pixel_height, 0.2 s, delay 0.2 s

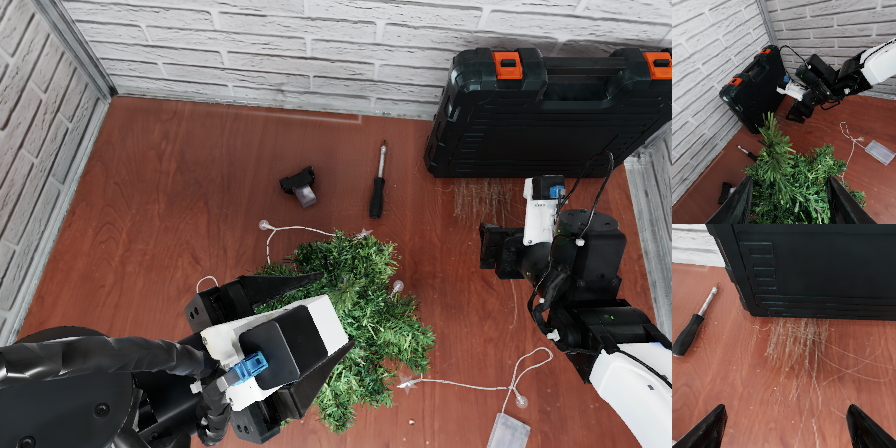R 273 610 267, -3 63 77, 100 1 4, 85. L -11 340 74, 79 37 49, 43 24 -87, 54. Camera 757, 0 91 41, 100 0 0

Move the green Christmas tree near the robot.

R512230146500500500501 L282337432501501499501
